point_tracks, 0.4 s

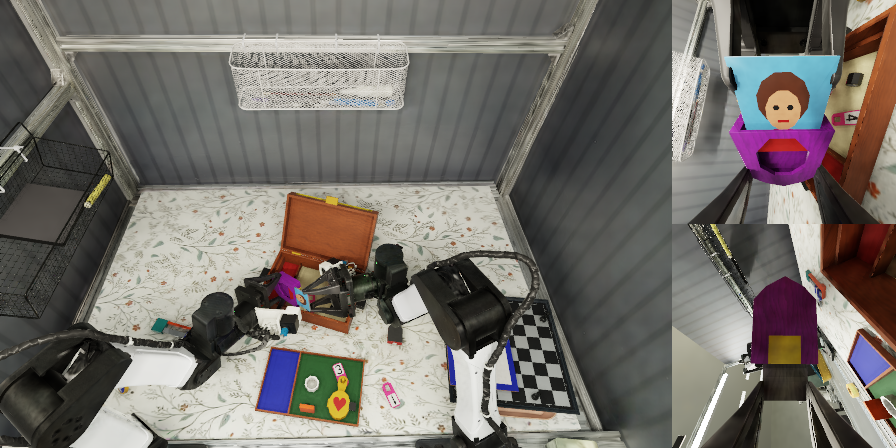R -55 159 830, -97 19 -15, 10 87 48, 45. L -130 144 871, 56 -45 70, 10 87 48, 61. Camera 882, 0 -63 -77
0: (364.5, 286.7, 0.847)
1: (308.5, 286.7, 0.814)
2: (312.4, 310.3, 0.845)
10: (238.7, 321.7, 0.787)
11: (281.1, 302.4, 0.890)
12: (275.0, 273.6, 0.851)

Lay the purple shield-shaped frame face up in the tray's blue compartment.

0: (360.9, 285.4, 0.853)
1: (306.5, 292.9, 0.833)
2: (307.7, 300.2, 0.842)
10: (238.7, 321.7, 0.787)
11: (279.6, 295.4, 0.880)
12: (276.6, 281.1, 0.861)
